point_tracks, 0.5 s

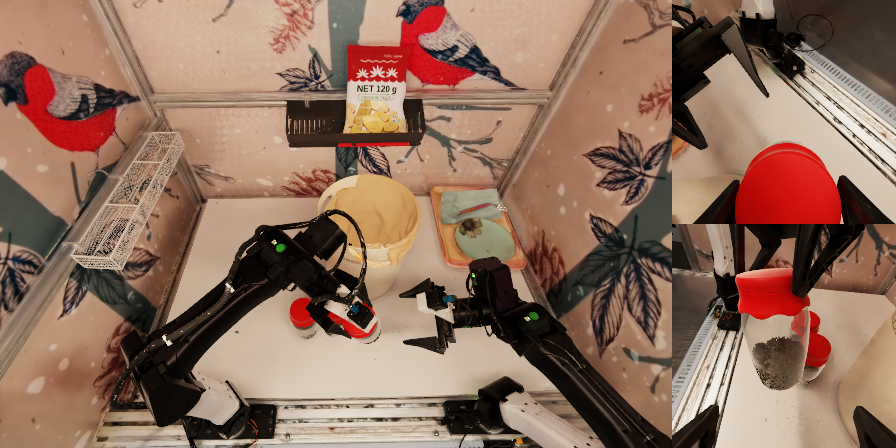R 154 202 676, -92 20 35, 2 -84 54, 94. L 41 187 632, 63 66 42, -62 75 -23, 65. Camera 889, 0 -64 -77
0: (467.0, 312.5, 0.634)
1: (410.5, 346.2, 0.645)
2: (405.1, 292.6, 0.706)
10: (317.4, 282.8, 0.582)
11: (343.5, 335.0, 0.622)
12: (369.3, 300.5, 0.642)

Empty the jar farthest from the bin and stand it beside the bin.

0: (427.1, 318.4, 0.649)
1: (374.2, 354.8, 0.654)
2: (368.6, 301.3, 0.715)
10: (315.6, 283.3, 0.574)
11: (349.5, 329.4, 0.612)
12: (363.6, 311.5, 0.622)
